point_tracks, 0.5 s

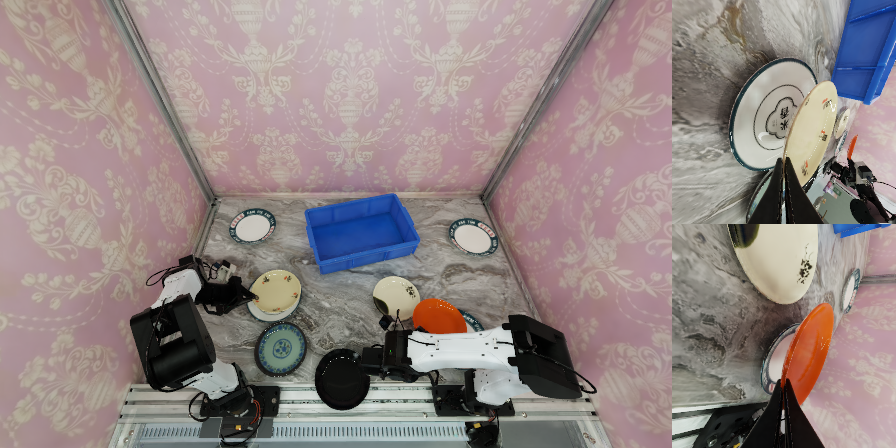R 240 314 775, 48 5 88, 49 -84 -23, 4. L -257 220 875, 61 25 75, 69 -64 -34, 4. Camera 893, 0 -63 -78
0: (414.6, 356.7, 0.670)
1: (423.0, 344.2, 0.778)
2: (428.0, 337.5, 0.772)
10: (214.6, 293.8, 0.784)
11: (253.5, 294.5, 0.871)
12: (248.8, 298.8, 0.879)

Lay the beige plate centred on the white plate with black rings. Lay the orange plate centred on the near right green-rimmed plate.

0: (425.6, 355.4, 0.680)
1: (437.2, 345.6, 0.781)
2: (442.0, 340.6, 0.775)
10: (208.8, 293.9, 0.785)
11: (249.3, 293.8, 0.868)
12: (245.8, 297.7, 0.875)
